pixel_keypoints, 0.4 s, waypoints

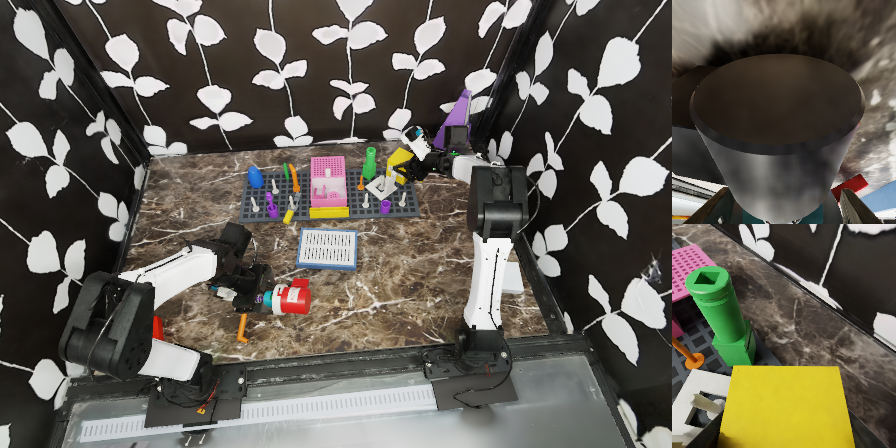R 204 -190 1073, -66 -16 73, 61 -67 41, 64. L -167 187 887, 47 53 71, 10 -83 55, 65. Camera 880, -1 -55 -84

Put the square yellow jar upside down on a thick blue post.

R600412505563417513571404497 L403581500438589498431633503
